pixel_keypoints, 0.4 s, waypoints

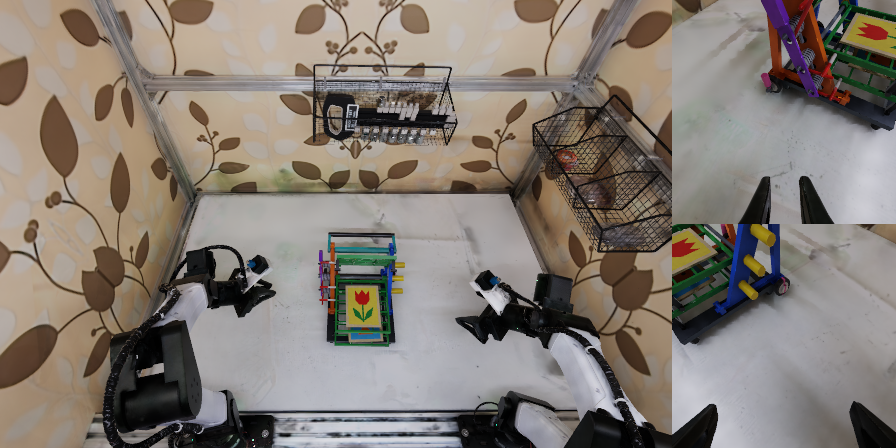R 325 199 837, -56 -2 83, 69 -57 45, 93. L -169 167 879, 72 7 69, 48 68 -56, 20. Camera 898, 0 -63 -77

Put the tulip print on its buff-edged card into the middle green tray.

R683640497619649486642596496 L389603500437610498429588503
